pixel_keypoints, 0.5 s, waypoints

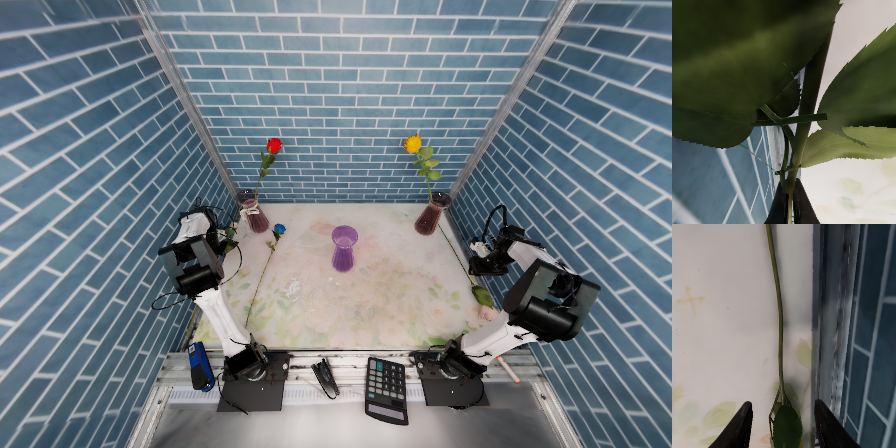R 560 191 787, 9 53 85, 100 -3 -8, 44. L -507 150 829, -25 73 64, 97 16 19, 4. Camera 803, 1 -64 -77

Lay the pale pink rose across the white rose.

R653562534627577531646577530 L379526491387555493383555495
